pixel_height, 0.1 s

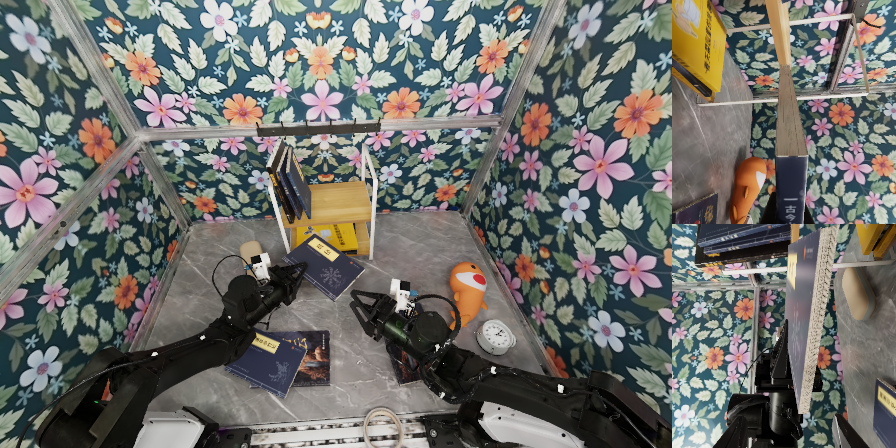R 37 601 336, -78 -1 63, 0 100 1, 49. L -97 604 436, 63 7 77, 11 -99 0, 8. Camera 821, -1 71 70, 100 2 0

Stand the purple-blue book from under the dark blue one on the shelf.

R356301220500500500501 L302258246506489522492
